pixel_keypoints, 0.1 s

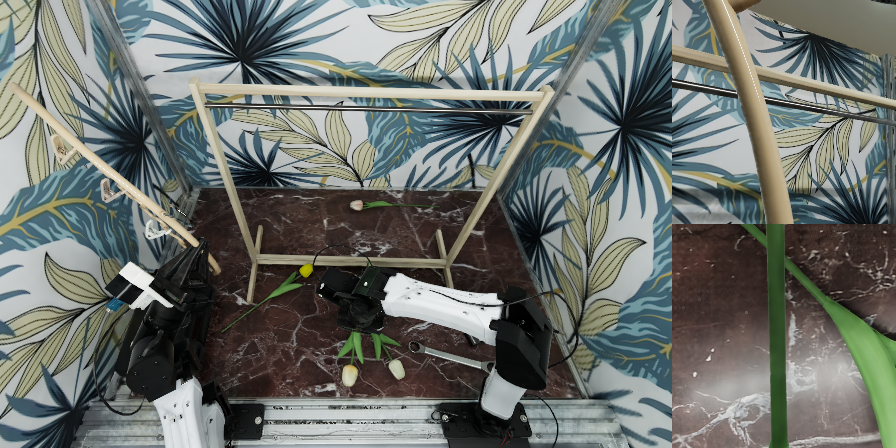R 53 244 799, -3 49 87, 98 20 -8, 15. L -221 36 531, 45 -90 -2, 83 42 -36, 7. Camera 881, 2 -62 -79

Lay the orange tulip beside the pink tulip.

R534579521525591527531598526 L333631500370538502361529498
